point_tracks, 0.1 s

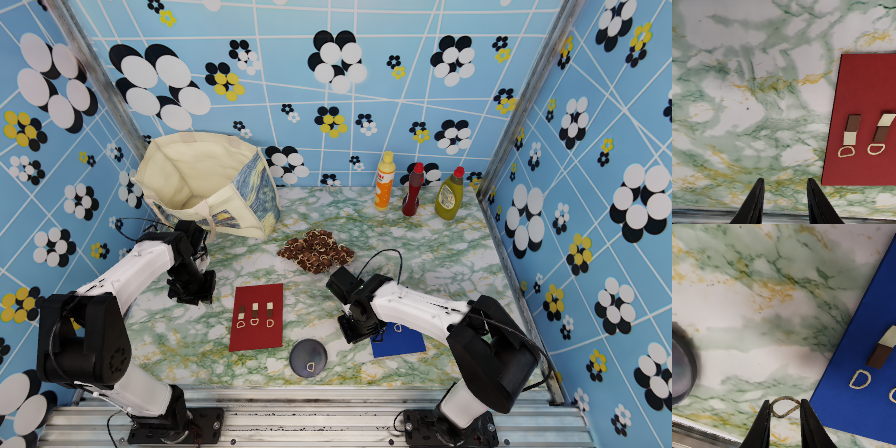R 56 277 846, -6 57 82, 91 -31 28, 20. L -346 198 865, 1 64 77, 100 -8 5, 31. Camera 886, -1 -63 -77
0: (364.0, 316.8, 0.747)
1: (351.0, 335.8, 0.841)
2: (364.9, 329.5, 0.852)
10: (187.0, 276.2, 0.773)
11: (213.2, 299.3, 0.867)
12: (193.3, 301.0, 0.864)

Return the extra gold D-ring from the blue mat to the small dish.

0: (328.3, 322.4, 0.745)
1: (324.2, 343.2, 0.836)
2: (334.1, 338.0, 0.844)
10: (187.0, 276.2, 0.773)
11: (213.4, 299.3, 0.867)
12: (193.1, 301.0, 0.864)
